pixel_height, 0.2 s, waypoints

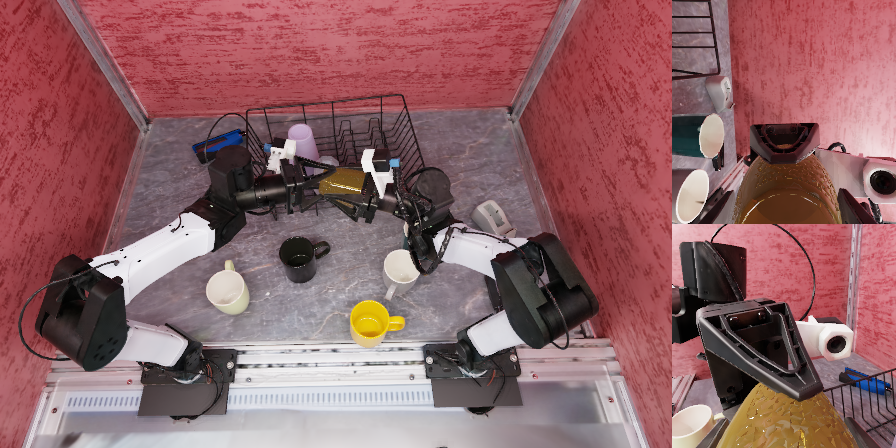R -15 616 446, -96 -12 24, 23 5 97, 65. L -30 613 454, 95 12 29, 13 -99 0, 60. Camera 889, -2 87 50, 100 2 0

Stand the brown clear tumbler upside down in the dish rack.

R335184275501500501459 L329180279501501500460
